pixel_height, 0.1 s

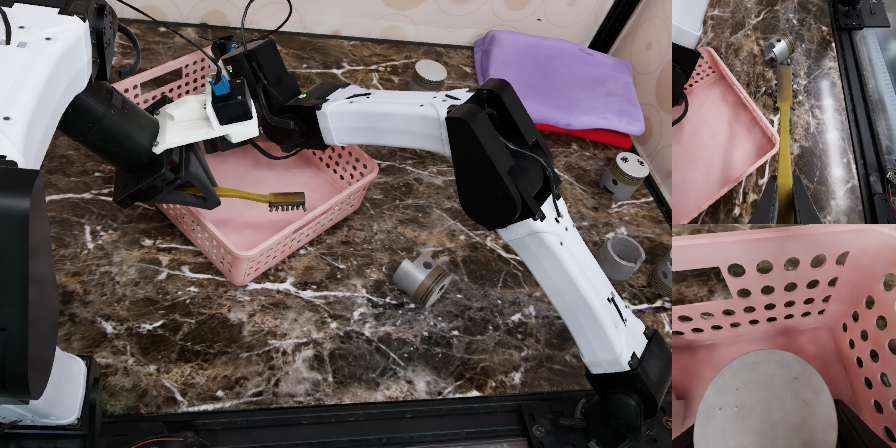R -40 684 753, -41 64 65, 83 -2 55, 69. L -34 506 446, 70 71 9, 13 -1 -99, 10. Camera 703, 15 76 64, 98 -19 0

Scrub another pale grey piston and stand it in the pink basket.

R238100065497512495499 L207194197500500500490
